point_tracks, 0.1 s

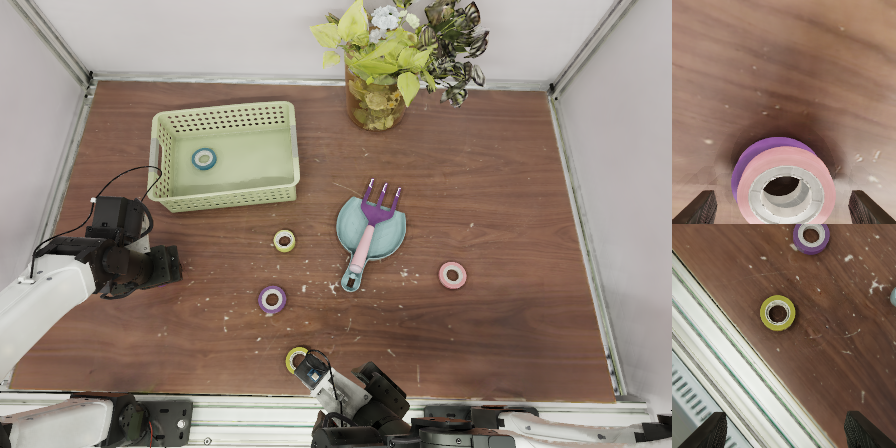R 8 246 561, -37 3 93, 66 -70 29, 66. L -348 97 769, -6 21 98, 96 -24 11, 77. Camera 777, 1 -38 -93
0: (382.3, 435.8, 0.450)
1: (321.6, 421.5, 0.549)
2: (360.8, 371.9, 0.573)
10: (129.7, 267.4, 0.652)
11: (182.7, 267.2, 0.774)
12: (132.5, 279.8, 0.764)

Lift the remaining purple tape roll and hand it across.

0: (382.2, 435.8, 0.450)
1: (321.6, 421.3, 0.549)
2: (360.7, 372.0, 0.573)
10: (122.2, 262.9, 0.626)
11: (178.4, 263.0, 0.749)
12: (126.1, 276.1, 0.739)
